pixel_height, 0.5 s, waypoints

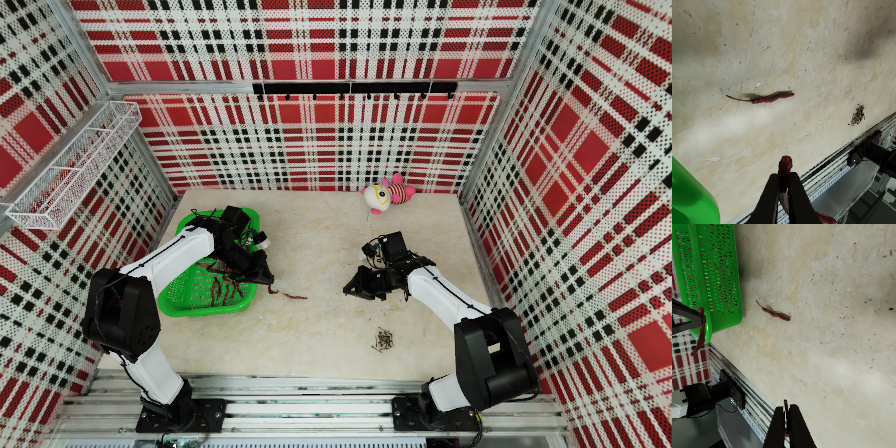R 31 754 400, -73 67 12, 68 73 6, 2. L -189 754 432, 55 83 -7, 83 -55 -7, 6. Camera 878, 0 77 64, 100 0 0

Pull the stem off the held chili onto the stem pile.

R386333063488488476498 L221277097508491547498
